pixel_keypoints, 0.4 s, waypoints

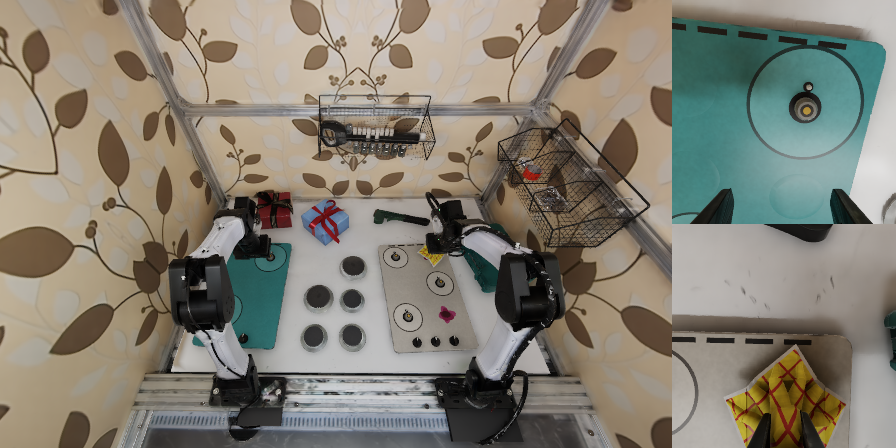R 343 81 965, 0 27 96, 100 -6 2, 18. L -260 105 924, 1 47 88, 100 -6 2, 62. Camera 888, -1 -63 -78

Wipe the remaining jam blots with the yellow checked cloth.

R612522490595531492601531492 L412524500436546500408548500
